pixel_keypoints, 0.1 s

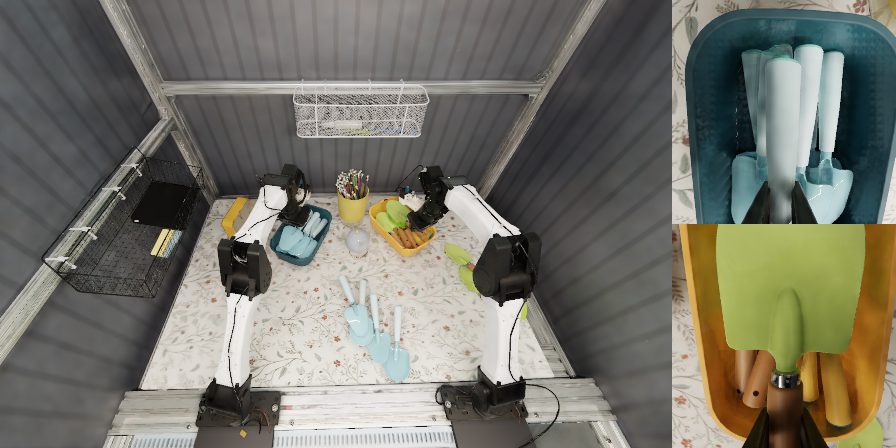R 272 10 877, -11 43 90, 86 -41 31, 23. L -132 -2 905, 10 43 90, 94 26 -23, 16. Camera 799, -1 -63 -78

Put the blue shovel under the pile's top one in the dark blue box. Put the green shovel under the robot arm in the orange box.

R591481520573508521577505513 L456474514468497516463494512
